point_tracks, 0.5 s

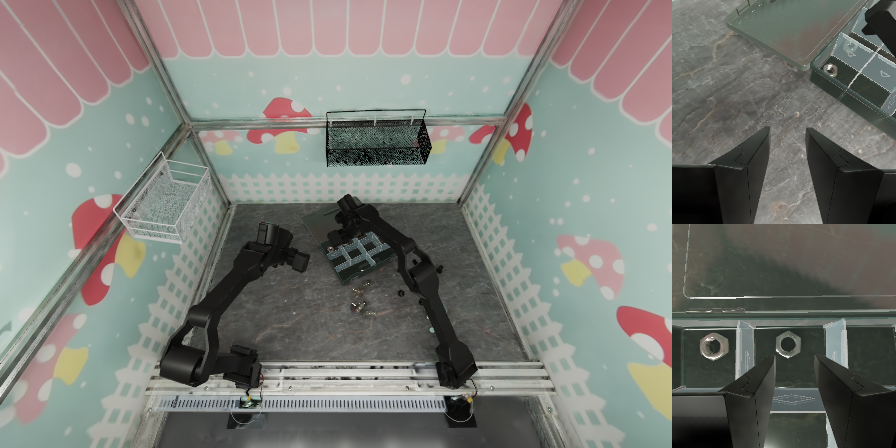R 49 55 1027, -17 33 93, 88 -37 30, 26. L -157 98 878, 28 0 96, 91 31 -27, 23. Camera 895, 0 -64 -77
0: (354.9, 227.9, 0.916)
1: (342.9, 239.4, 1.020)
2: (352.6, 235.1, 1.034)
10: (273.7, 256.2, 0.763)
11: (296.9, 254.1, 0.872)
12: (286.2, 249.9, 0.883)

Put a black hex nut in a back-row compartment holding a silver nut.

0: (379.6, 241.8, 0.847)
1: (366.6, 258.1, 0.943)
2: (376.0, 251.5, 0.960)
10: (273.6, 256.2, 0.763)
11: (296.9, 254.1, 0.872)
12: (286.2, 249.9, 0.884)
